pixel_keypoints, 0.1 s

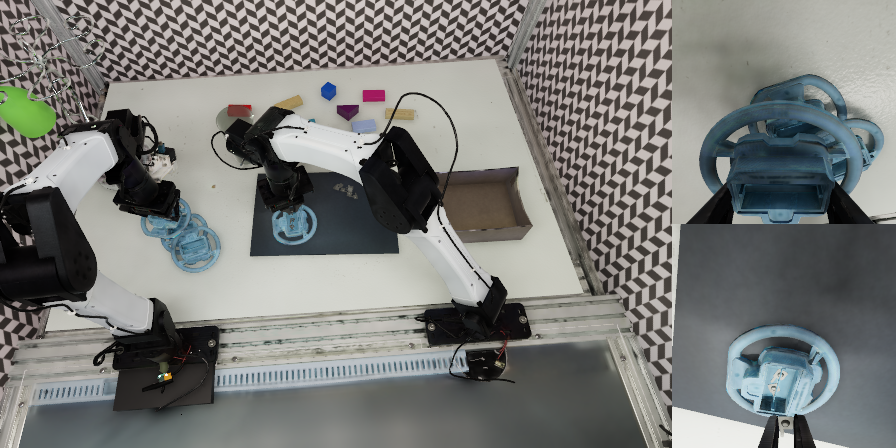R -97 -34 892, 5 48 87, 92 -36 14, 8. L -364 -20 862, 2 47 88, 98 16 -11, 59. Camera 836, -2 -46 -89

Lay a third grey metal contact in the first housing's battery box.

R446438512450487512459482511 L301438500343490501312481500
